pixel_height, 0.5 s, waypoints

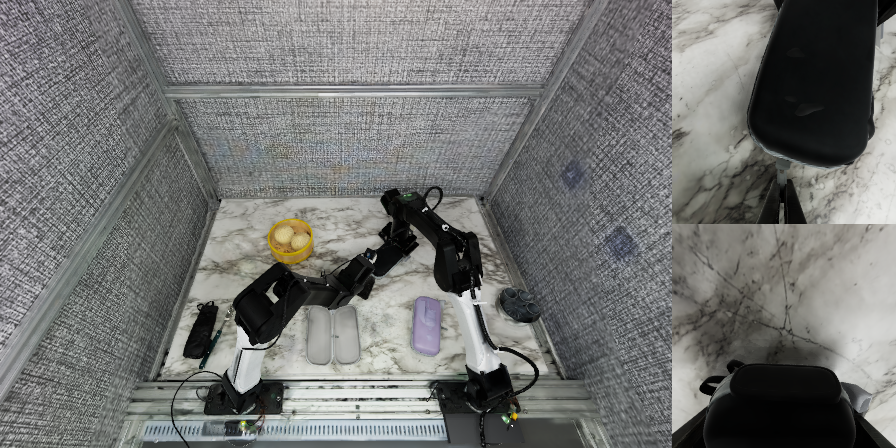R 211 862 590, 4 100 3, 70 -1 -72, 81. L 90 874 477, 38 71 59, 84 0 -54, 4. Camera 905, 0 77 63, 100 1 0

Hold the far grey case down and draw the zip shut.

R392246043500433500490 L368282036500524501496
